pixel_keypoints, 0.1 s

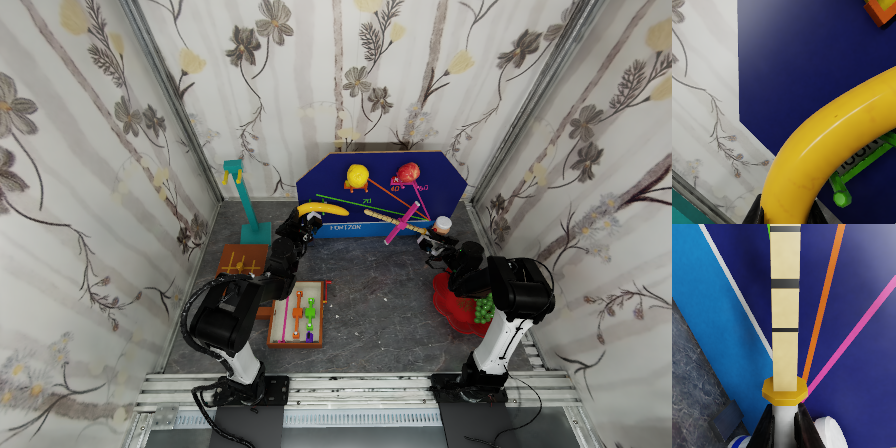R 338 36 990, -39 -63 67, 47 -76 -45, 13. L -119 -35 878, 11 -86 51, 72 42 56, 25. Camera 912, 1 -63 -78

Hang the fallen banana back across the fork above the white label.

R615550500591518497594512503 L456528513466480499462476515
